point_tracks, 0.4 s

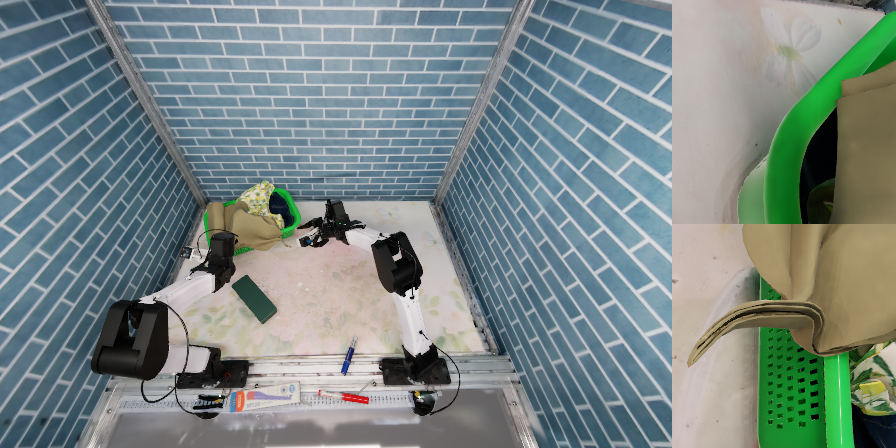R -130 42 966, -87 16 47, -28 -94 -21, 55. L -425 101 889, -52 -18 83, 30 -95 -1, 42. Camera 879, 1 -65 -76
0: (329.1, 230.3, 0.909)
1: (305.7, 243.7, 0.974)
2: (299.7, 225.8, 0.958)
10: (222.1, 262.5, 0.789)
11: (220.0, 244.0, 0.889)
12: (214.8, 260.4, 0.890)

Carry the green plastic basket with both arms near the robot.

0: (329.0, 230.5, 0.910)
1: (305.1, 244.4, 0.970)
2: (299.0, 226.6, 0.954)
10: (222.6, 263.1, 0.790)
11: (220.0, 245.4, 0.891)
12: (214.7, 261.9, 0.889)
